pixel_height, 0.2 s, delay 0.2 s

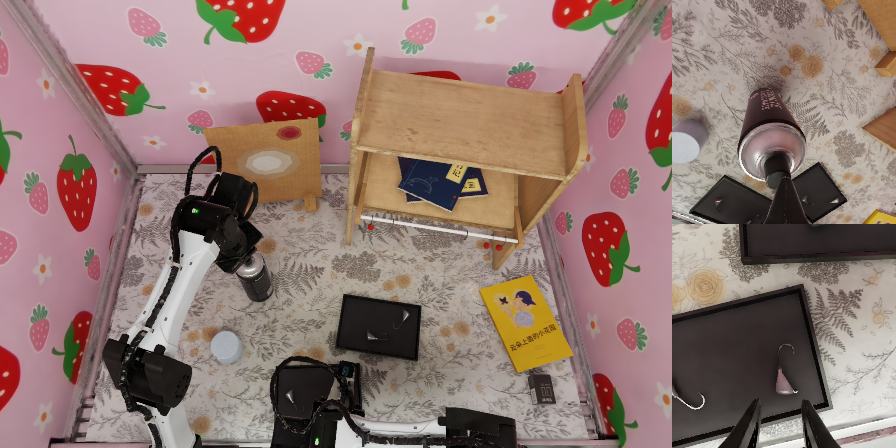R 10 1021 105, 10 91 40, 98 -2 -20, 32. L -193 869 394, 6 98 20, 68 -19 71, 0. Camera 1085, 0 88 47, 100 0 0

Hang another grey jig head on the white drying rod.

R338409047501489503499 L245254216
